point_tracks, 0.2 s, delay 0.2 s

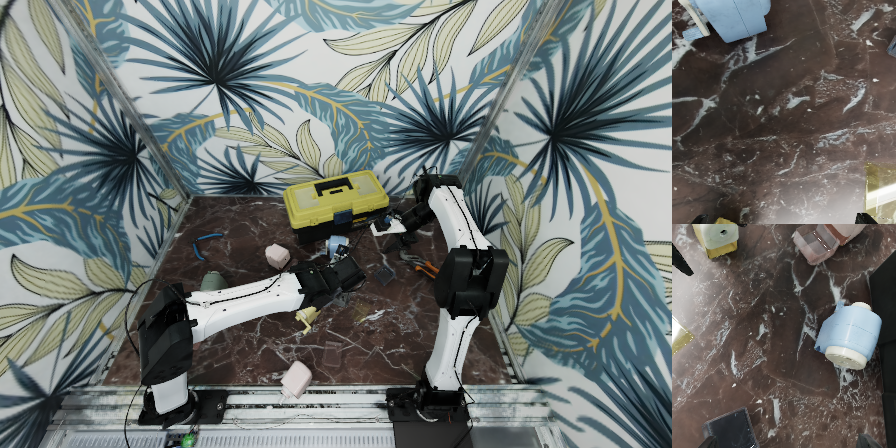R 135 49 750, -65 53 55, -32 -85 42, 68. L -6 178 734, 12 15 98, 94 30 -16, 69. Camera 801, 1 -62 -78
0: (415.2, 218.8, 0.684)
1: (388.0, 254.0, 0.731)
2: (376.0, 227.9, 0.769)
10: (327.5, 289.6, 0.616)
11: (348.4, 290.8, 0.727)
12: (319.4, 280.3, 0.741)

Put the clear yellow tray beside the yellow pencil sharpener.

0: (415.2, 218.8, 0.684)
1: (388.1, 254.1, 0.731)
2: (376.0, 227.8, 0.769)
10: (342.8, 313.0, 0.609)
11: (364.6, 308.1, 0.717)
12: (335.1, 297.3, 0.736)
